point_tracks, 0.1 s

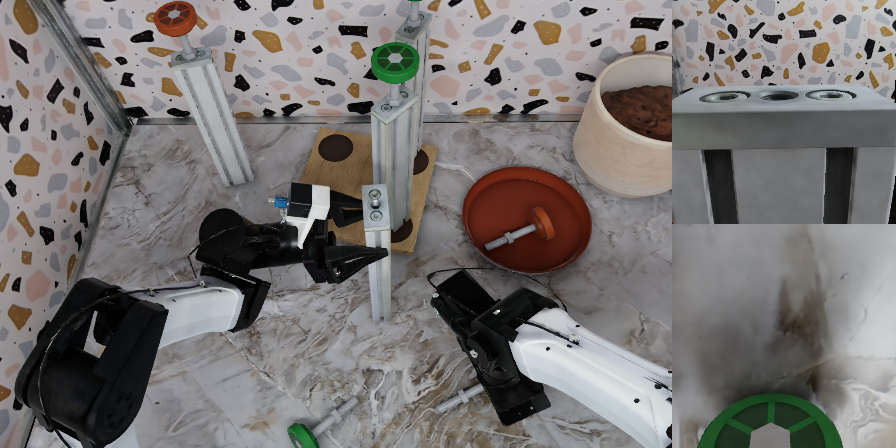R 240 224 788, 26 44 86, 37 77 -51, 83. L 51 9 697, 97 -14 -19, 2 86 -51, 61. Camera 853, -8 -51 -85
0: (501.3, 359.4, 0.685)
1: (483.2, 346.4, 0.814)
2: (520.9, 412.0, 0.761)
10: (286.4, 243.0, 0.720)
11: (377.4, 258.7, 0.677)
12: (373.6, 204.3, 0.718)

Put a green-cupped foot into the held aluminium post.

0: (499.5, 357.6, 0.698)
1: (481.2, 344.4, 0.828)
2: (519.0, 409.2, 0.775)
10: (286.4, 243.2, 0.720)
11: (376.4, 244.3, 0.687)
12: (374.5, 217.4, 0.707)
